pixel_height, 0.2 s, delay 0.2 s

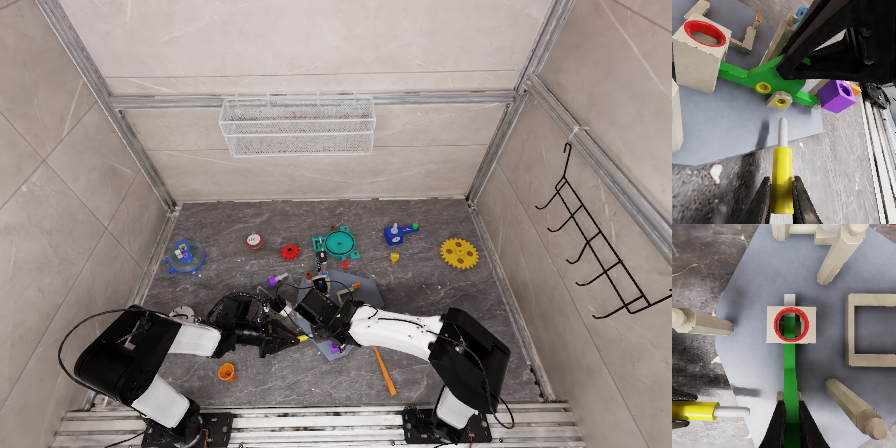R -30 832 342, -15 89 44, 95 0 32, 10. L -121 861 305, 90 44 3, 27 -50 -82, 13. Camera 896, -1 77 64, 100 1 0

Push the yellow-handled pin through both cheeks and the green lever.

R328323060506501502490 L294339035500500500487
